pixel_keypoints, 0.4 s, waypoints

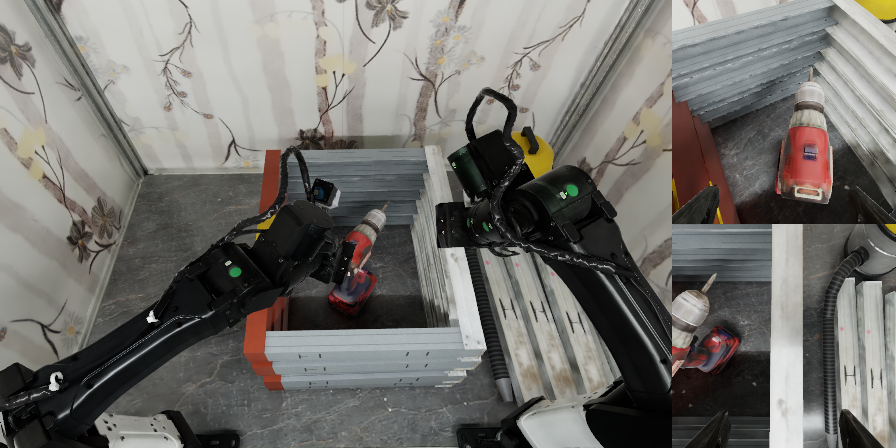R 210 9 665, 0 10 99, 100 -3 0, 70. L -15 28 698, 37 -21 91, 90 34 -28, 84. Camera 876, -1 -57 -82

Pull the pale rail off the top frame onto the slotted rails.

R654496500600509500652506500 L411495459453505502400504461
